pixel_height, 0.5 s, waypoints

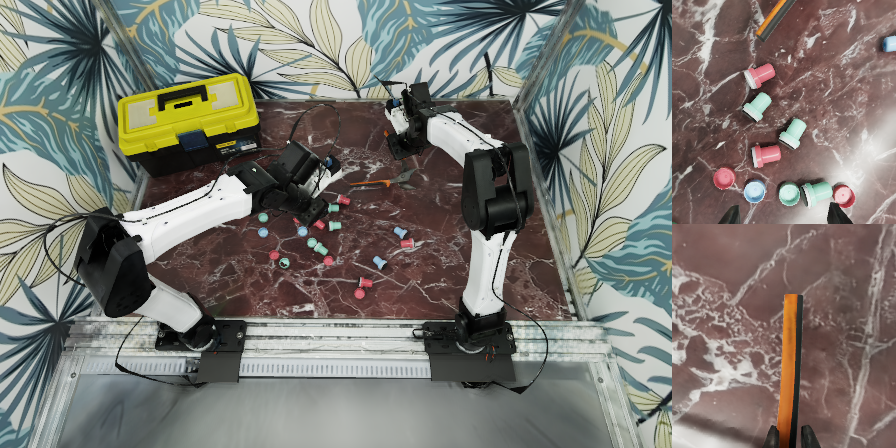R 155 798 640, -17 89 41, 91 -1 40, 11. L -59 734 425, 35 88 33, 68 0 -74, 44. Camera 879, -2 89 46, 100 2 0

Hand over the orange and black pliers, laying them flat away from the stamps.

R370151113503459504489 L318207148500501500501
